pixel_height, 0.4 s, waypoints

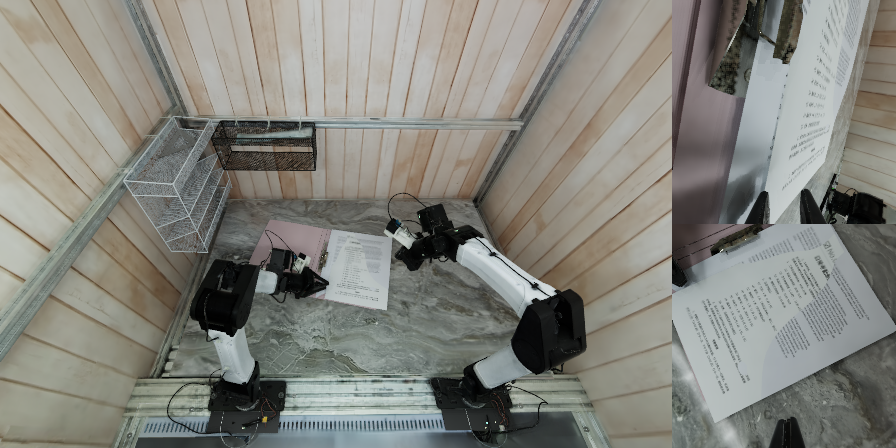R 197 714 473, -44 83 33, 61 1 79, 0. L -37 849 445, 85 50 18, 48 -87 13, 20. Camera 876, 0 76 65, 100 -1 0

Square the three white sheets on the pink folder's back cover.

L315286043499501503501
